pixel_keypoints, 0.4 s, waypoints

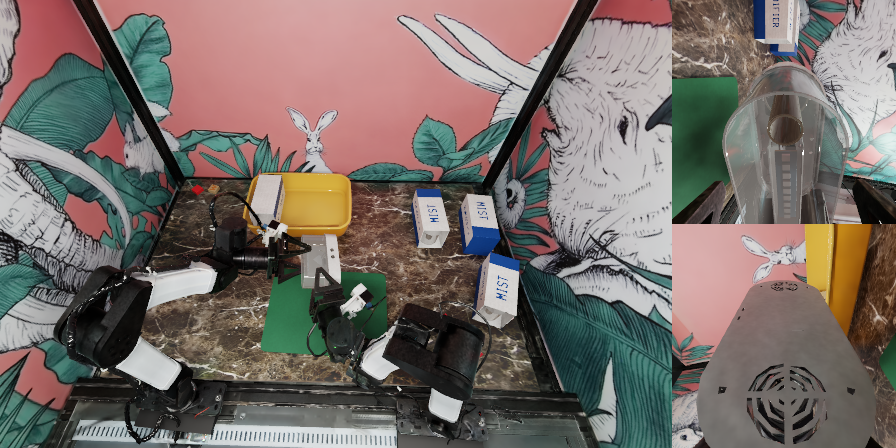R -43 137 790, -30 -77 57, -19 63 75, 61. L -85 91 815, 97 5 23, 21 -63 -75, 94. Camera 878, 0 -60 -80

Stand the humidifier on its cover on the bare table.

R497651500484577520482588481 L426552508477533505470572510
